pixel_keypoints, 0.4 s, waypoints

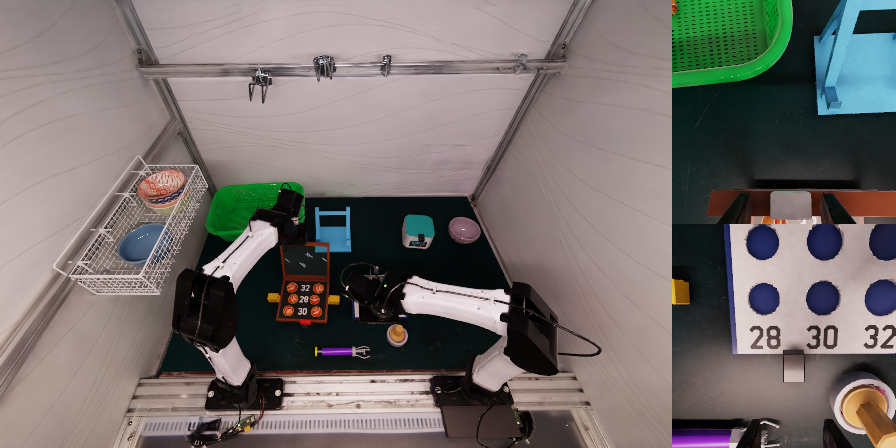R 111 260 788, 0 43 90, 100 0 0, 37. L -135 43 880, 3 18 98, 100 2 -3, 39. Camera 874, -1 -65 -76

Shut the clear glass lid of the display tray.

R544624499527633500550633499 L451511510470520508449519508
